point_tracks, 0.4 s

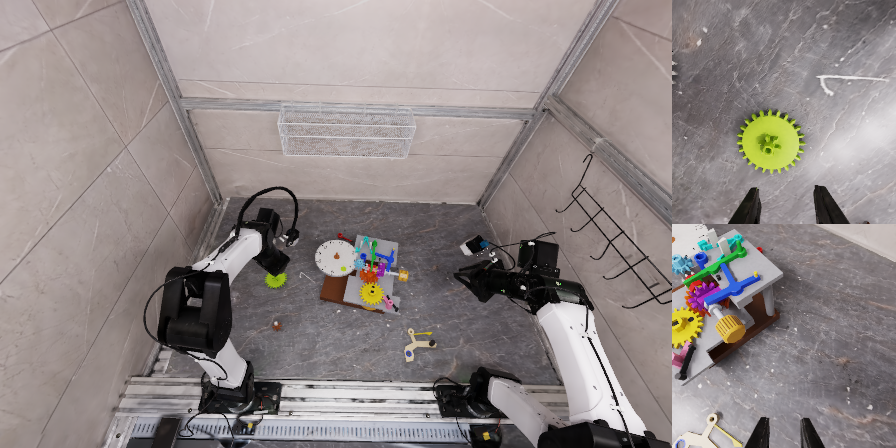R 334 134 725, -46 -1 89, 80 -45 41, 20. L -186 138 864, 6 48 87, 80 49 -33, 34. Camera 849, 3 -65 -76
0: (507.2, 283.5, 0.619)
1: (456.7, 278.1, 0.717)
2: (465.9, 270.3, 0.733)
10: (266.6, 252.7, 0.759)
11: (283.7, 272.1, 0.855)
12: (271.4, 262.8, 0.873)

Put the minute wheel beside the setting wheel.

0: (507.1, 283.6, 0.619)
1: (456.7, 278.1, 0.717)
2: (465.7, 270.4, 0.733)
10: (262.0, 253.8, 0.769)
11: (280.3, 270.9, 0.869)
12: (267.9, 261.6, 0.886)
